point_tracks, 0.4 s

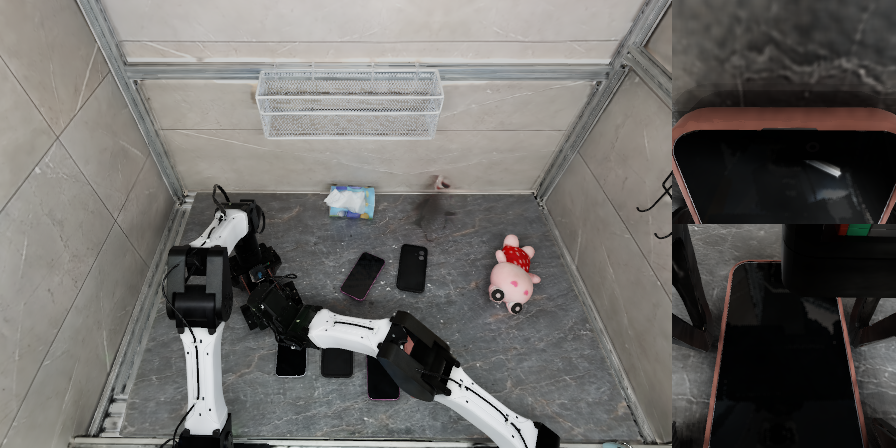R -183 191 990, -43 -17 89, 85 -41 33, 91. L -213 148 1026, 5 69 72, 86 -40 33, 90. Camera 899, 0 -63 -77
0: (279.6, 315.0, 0.884)
1: (246.0, 307.6, 0.972)
2: (284.7, 287.4, 1.009)
10: (247.6, 250.1, 0.939)
11: (275.7, 269.7, 1.044)
12: (238.1, 288.0, 1.008)

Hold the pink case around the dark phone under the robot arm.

0: (281.7, 317.6, 0.892)
1: (252.9, 309.6, 0.986)
2: (284.7, 292.4, 1.015)
10: (248.1, 251.4, 0.944)
11: (270.5, 273.8, 1.042)
12: (244.2, 286.5, 1.017)
